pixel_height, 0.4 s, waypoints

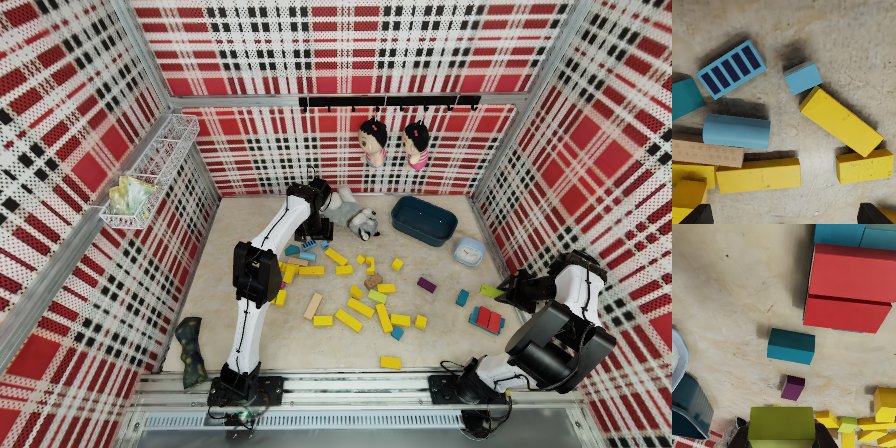R 480 758 347, -29 91 31, -46 15 -88, 29. L -70 763 548, 7 99 11, 100 -6 -4, 74. Camera 888, 0 78 63, 100 1 0

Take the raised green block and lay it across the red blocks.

R509310090486504506489 L307248072487515509501
